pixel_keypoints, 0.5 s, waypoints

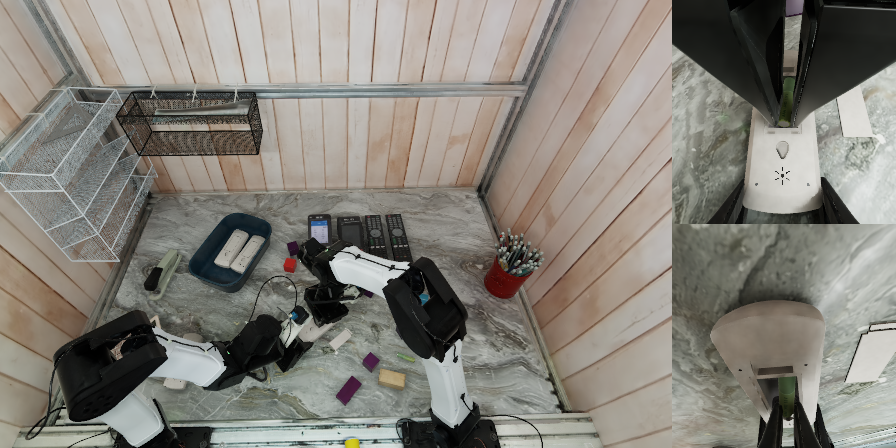R -41 245 913, -22 74 63, 56 63 -54, 9. L -84 285 907, 60 1 80, 65 57 -49, 48. Camera 891, -1 -64 -77

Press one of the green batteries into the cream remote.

R494593477482633478486643482 L431689500474683502460657498
